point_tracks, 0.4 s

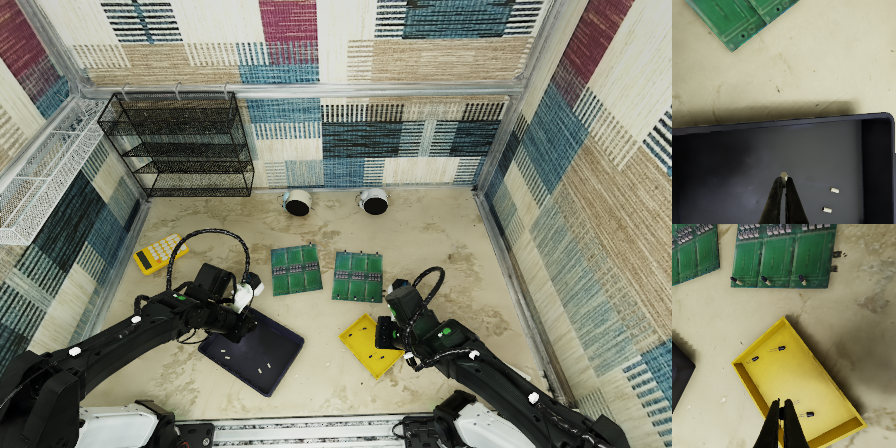R 108 248 827, -33 19 93, 94 18 30, 4. L -206 248 858, 43 39 81, 80 25 -54, 3. Camera 884, -1 -63 -77
0: (409.0, 335.7, 0.715)
1: (377.7, 330.0, 0.823)
2: (386.9, 330.9, 0.830)
10: (216.2, 317.6, 0.760)
11: (254.3, 328.2, 0.852)
12: (248.0, 324.4, 0.864)

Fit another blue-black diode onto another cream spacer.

0: (404.1, 328.5, 0.719)
1: (361.0, 317.5, 0.807)
2: (367.4, 315.6, 0.820)
10: (221.0, 311.3, 0.768)
11: (269.1, 316.0, 0.842)
12: (265.5, 311.3, 0.856)
